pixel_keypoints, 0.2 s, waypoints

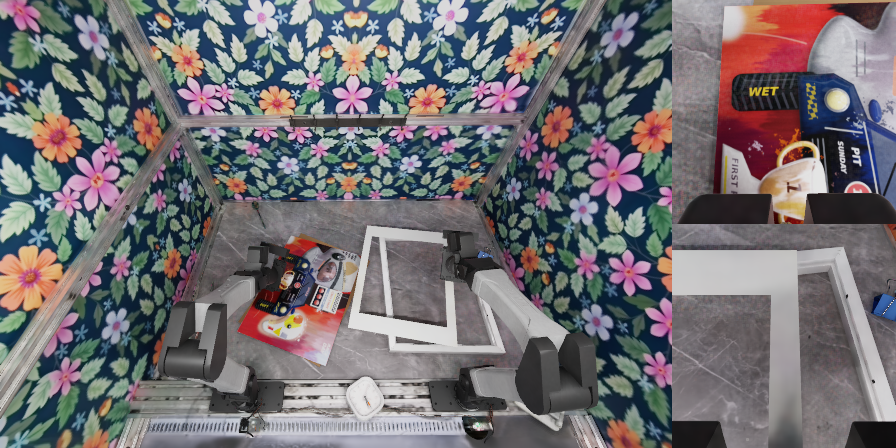R 363 167 881, 22 5 97, 97 10 -22, 20. L -202 210 961, 23 6 97, 93 27 -24, 0. Camera 903, -1 -63 -78

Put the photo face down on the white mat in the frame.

R641585505624575503630575511 L428600503446590503441589503
